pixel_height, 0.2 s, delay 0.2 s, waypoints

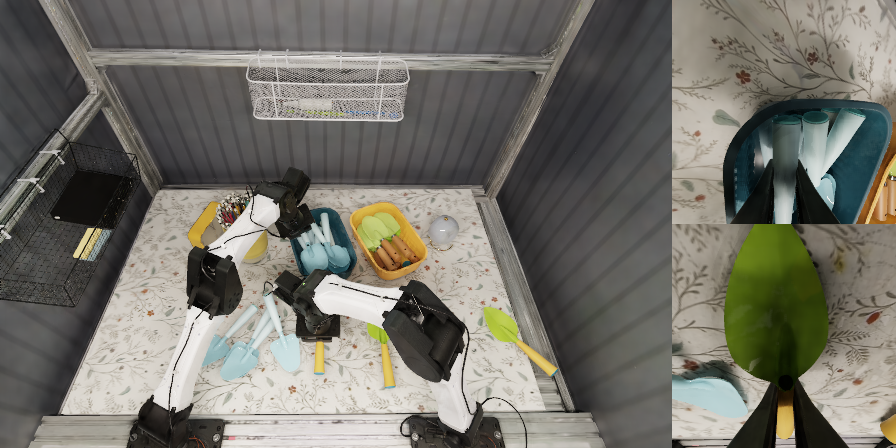R -39 869 320, 1 100 -1, 100 -1 0, 17. L -97 832 625, 21 94 26, 88 -30 38, 21. Camera 893, 0 79 62, 100 0 0

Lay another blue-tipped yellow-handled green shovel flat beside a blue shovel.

R320337025501500500510 L303231064501500500510
